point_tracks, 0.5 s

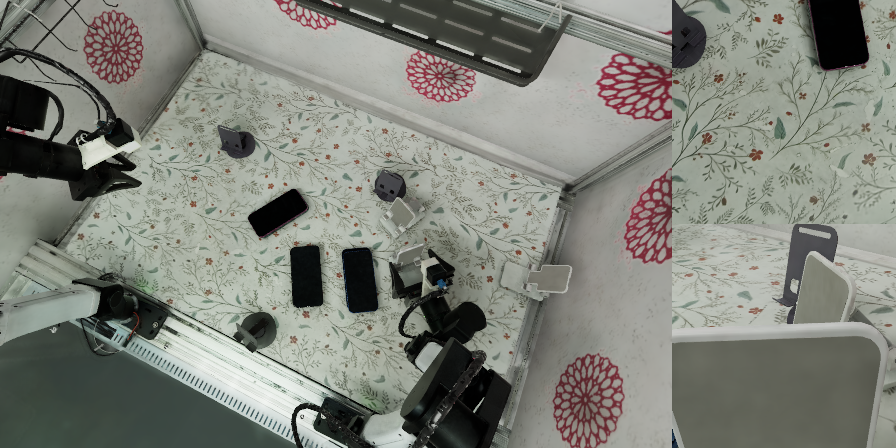R 176 87 797, -32 -82 47, 95 -29 14, 92. L -381 -91 638, 46 6 89, 39 88 -26, 31. Camera 853, 0 -30 -95
0: (436.2, 310.5, 0.740)
1: (389.8, 269.2, 0.789)
2: (434.4, 254.2, 0.804)
10: (52.7, 160.4, 0.532)
11: (133.1, 186.7, 0.632)
12: (126.5, 163.2, 0.645)

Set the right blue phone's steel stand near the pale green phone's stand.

0: (447.9, 336.0, 0.663)
1: (401.7, 283.5, 0.720)
2: (453.1, 274.0, 0.731)
10: (52.7, 160.5, 0.532)
11: (133.1, 187.0, 0.632)
12: (126.4, 163.2, 0.645)
